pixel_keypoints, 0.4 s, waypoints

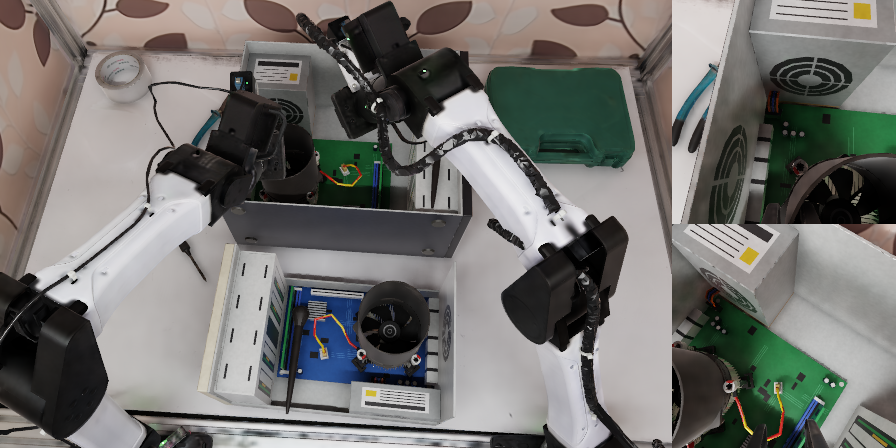R 28 -172 792, -28 -12 95, 87 -46 20, 19. L -122 -118 822, 1 -31 95, 100 -3 -2, 10. Camera 857, -2 -41 -91

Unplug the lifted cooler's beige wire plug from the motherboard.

R548314499508334500529320499 L405390459428367464414366464
